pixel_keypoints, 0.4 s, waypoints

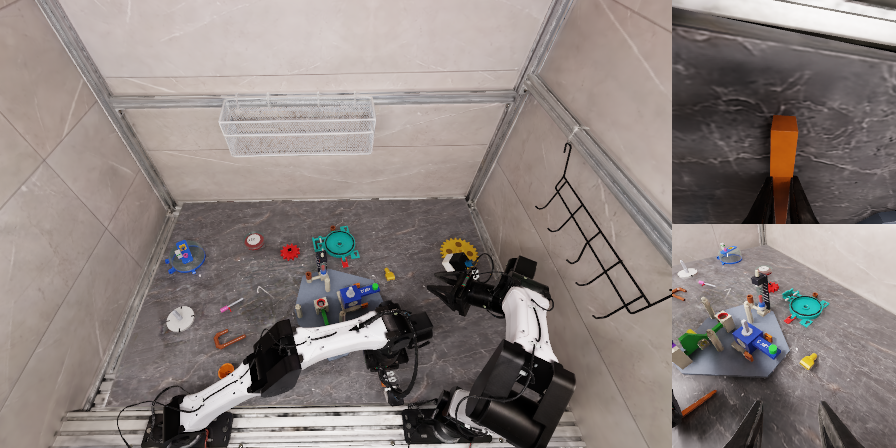R 252 147 795, -73 -14 67, 58 -63 51, 40. L 118 370 833, -1 68 73, -99 11 -11, 10. Camera 896, -1 -64 -77

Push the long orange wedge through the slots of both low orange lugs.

R649608500 L546673509538701509545699507
